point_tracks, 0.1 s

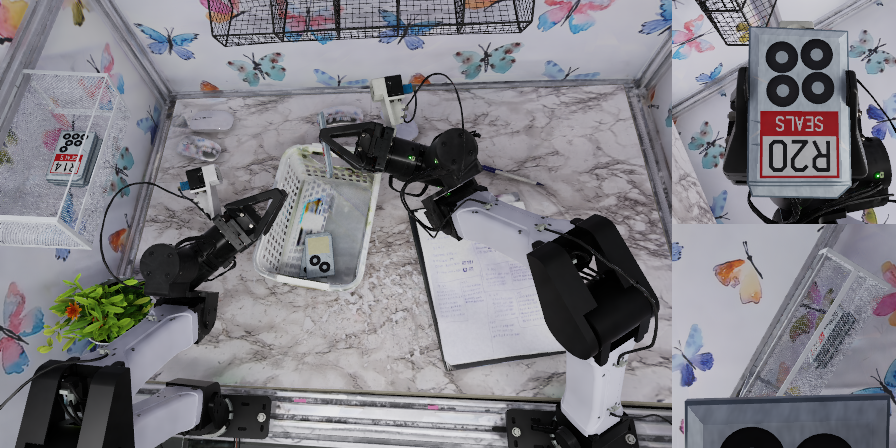R -12 -131 662, -97 -26 -5, -3 -8 100, 57. L -91 -41 672, 77 -64 -2, 2 6 -100, 85. Camera 854, -11 -41 -90
0: (404.2, 158.6, 0.668)
1: (328.7, 134.6, 0.624)
2: (328.1, 140.3, 0.701)
10: (216.9, 246.7, 0.674)
11: (272.6, 197.1, 0.619)
12: (280.2, 197.1, 0.725)

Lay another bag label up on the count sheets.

0: (404.2, 158.6, 0.668)
1: (328.7, 135.1, 0.629)
2: (328.1, 140.0, 0.695)
10: (245.0, 229.1, 0.672)
11: (303.9, 176.1, 0.622)
12: (304.9, 180.6, 0.727)
